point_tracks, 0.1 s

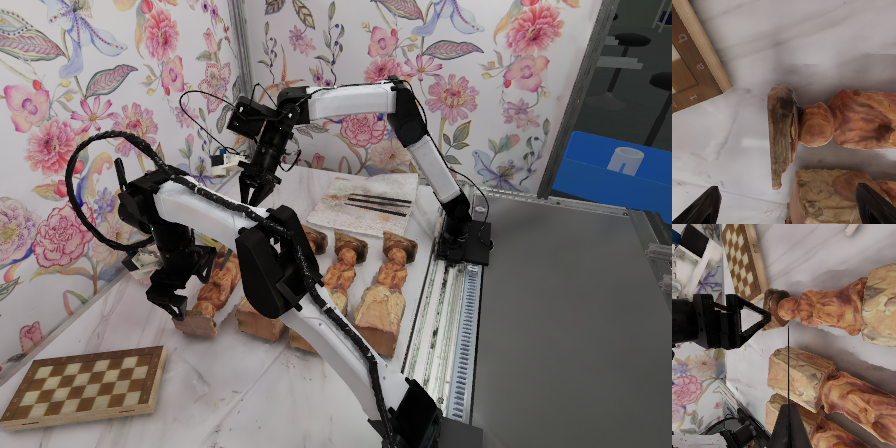R -190 -33 836, -35 94 -3, 19 10 98, 2. L -279 139 758, 0 80 60, 21 -58 78, 95. Camera 675, -1 -80 -59
0: (267.3, 156.2, 0.840)
1: (245.0, 207.8, 0.826)
2: (249.2, 209.3, 0.847)
10: (176.4, 248.3, 0.687)
11: (205.6, 275.5, 0.803)
12: (176.1, 318.8, 0.713)

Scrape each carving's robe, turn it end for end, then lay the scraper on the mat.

0: (264.2, 158.8, 0.840)
1: (240.9, 210.1, 0.828)
2: (244.7, 211.3, 0.847)
10: (174.7, 247.6, 0.684)
11: (203.4, 274.3, 0.802)
12: (174.6, 318.2, 0.711)
